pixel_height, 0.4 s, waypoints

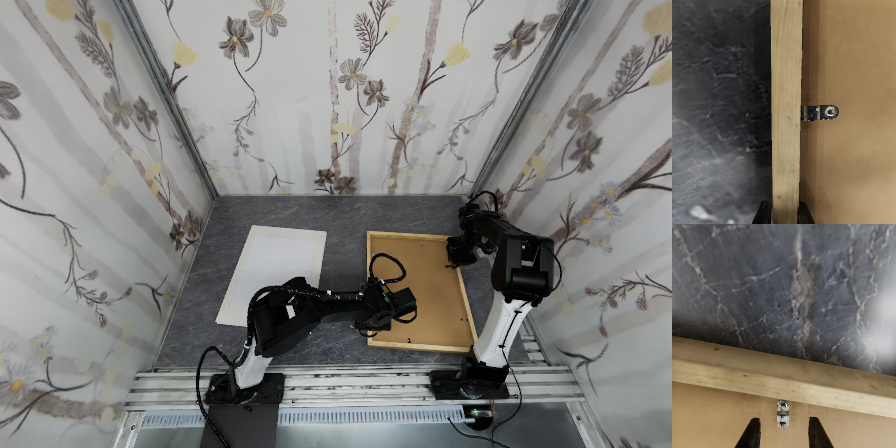R 430 841 523, -1 100 2, 12 2 -99, 23. L 116 851 316, 2 97 25, 100 0 -6, 13. Camera 880, 1 77 64, 100 -1 0

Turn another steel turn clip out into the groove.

R451265021500500500501 L370321029500500500487
